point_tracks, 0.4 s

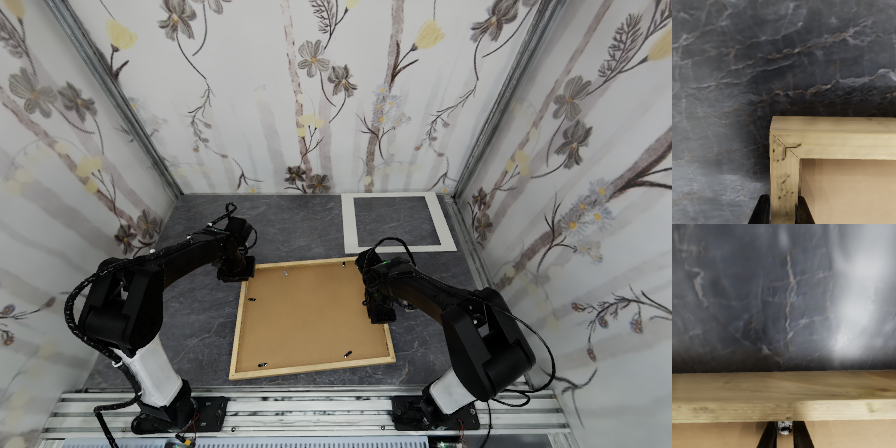R 119 267 786, 0 65 76, 10 76 -64, 8. L -294 172 859, -2 53 85, 100 -7 7, 13. Camera 803, 1 -64 -77
0: (381.9, 297.2, 0.694)
1: (375.6, 310.6, 0.794)
2: (377.5, 319.9, 0.777)
10: (232.8, 262.5, 0.758)
11: (249.3, 277.5, 0.860)
12: (238.7, 278.4, 0.858)

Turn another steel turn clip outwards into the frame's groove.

0: (382.9, 297.0, 0.694)
1: (376.6, 311.4, 0.793)
2: (378.0, 318.1, 0.780)
10: (232.8, 262.4, 0.758)
11: (247.3, 277.6, 0.860)
12: (240.9, 278.1, 0.858)
